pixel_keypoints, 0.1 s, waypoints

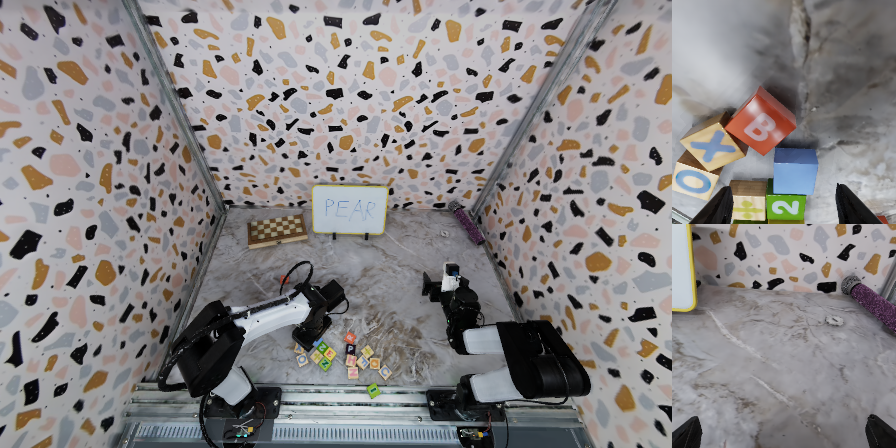R 351 173 897, 3 -56 83, 100 -3 -6, 94. L -69 345 811, -3 67 74, 62 -57 54, 58. Camera 883, 2 -66 -75

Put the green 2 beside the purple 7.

R615619500 L477646499488652502469686497
